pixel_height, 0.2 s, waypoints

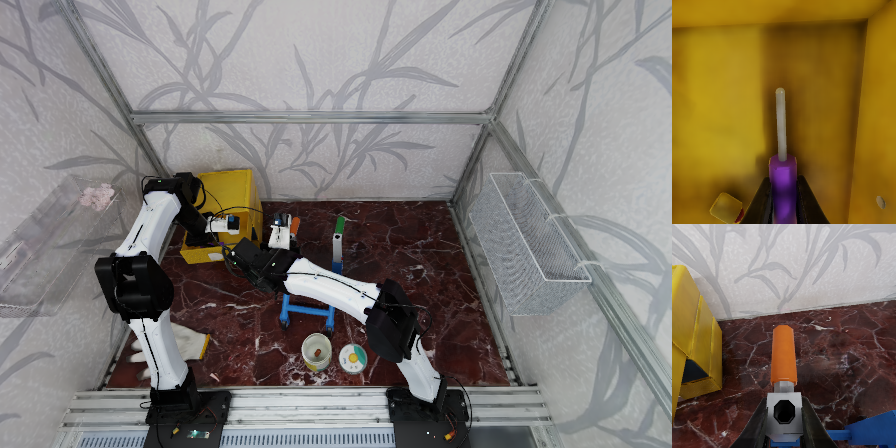R -123 660 482, 15 42 89, 99 0 -16, 22. L -360 729 519, 20 98 5, 12 3 -99, 16. Camera 903, 1 77 64, 100 -1 0

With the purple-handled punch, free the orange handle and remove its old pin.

R290242240497499498494 L213240186508500501493
